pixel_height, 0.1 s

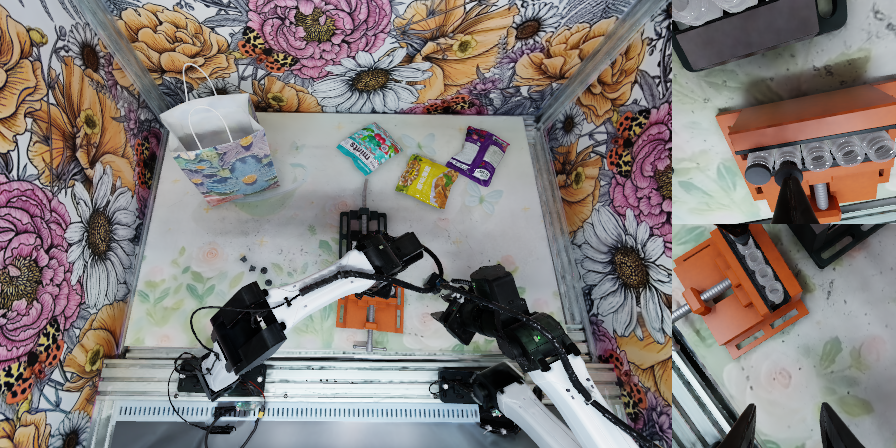R 239 780 97, -37 89 27, 61 1 80, 42. L 81 832 155, 0 100 0, 96 0 -29, 0. Camera 912, 1 94 35, 100 -1 0

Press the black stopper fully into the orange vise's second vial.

R441308132500500500499 L365286074499500501500
